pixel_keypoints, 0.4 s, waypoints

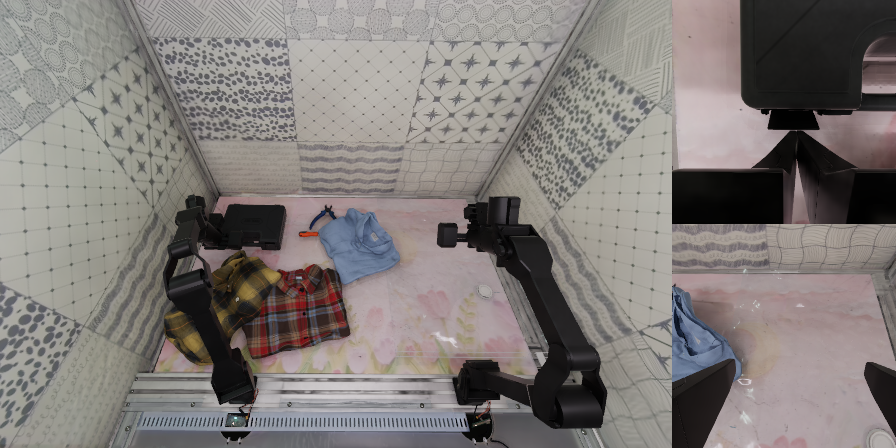R 351 20 760, -3 -13 99, 100 1 3, 86. L -407 82 975, -1 39 92, 100 2 0, 0. Camera 868, 1 -63 -78

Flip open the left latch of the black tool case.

R649523500 L372523495389541495384541495
